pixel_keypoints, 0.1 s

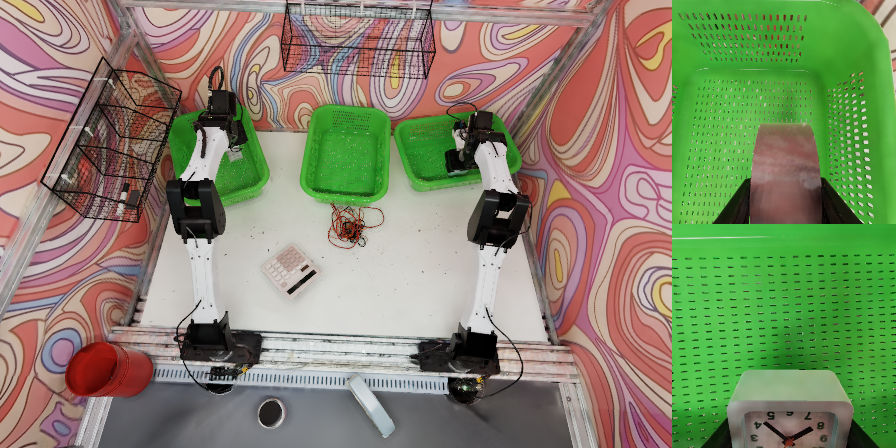R 398 -195 1134, 3 6 100, 99 -14 -2, 60. L -337 -269 1089, -25 -12 96, 92 -34 20, 41. Camera 963, 1 -46 -89

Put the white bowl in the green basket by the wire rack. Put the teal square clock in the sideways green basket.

R633398512613412510625410511 L395370521400375515394377523
